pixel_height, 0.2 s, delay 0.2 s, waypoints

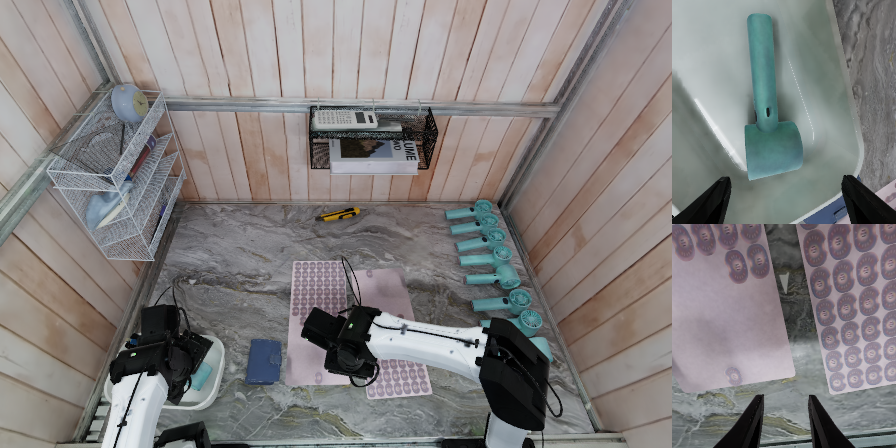R 51 825 272, 0 99 13, 99 2 -17, 37. L -302 804 261, -8 95 30, 41 -24 88, 81. Camera 896, 2 76 64, 100 -3 0

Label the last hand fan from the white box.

R333372065490483502499 L190366092498500500499
